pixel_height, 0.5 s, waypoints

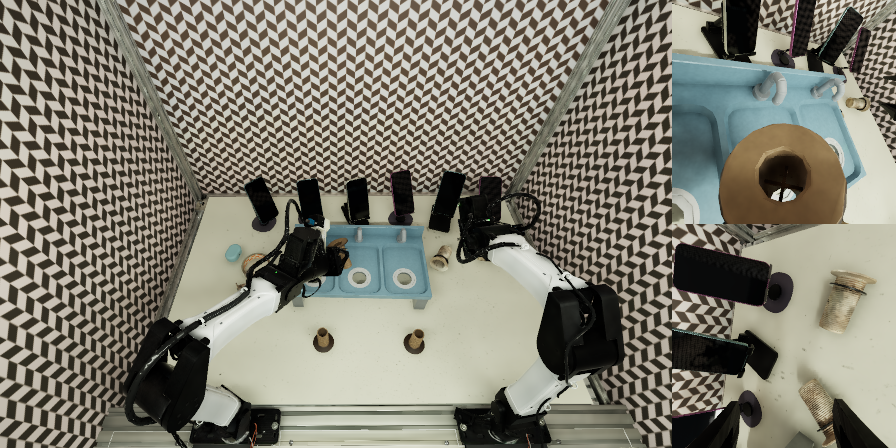R 380 740 556, 35 72 60, 18 58 -80, 61. L 6 710 473, 58 53 62, 80 -52 -30, 27. Camera 892, -1 78 63, 100 1 0

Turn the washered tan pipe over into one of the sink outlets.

R484244095451532518501 L316262157552505533482
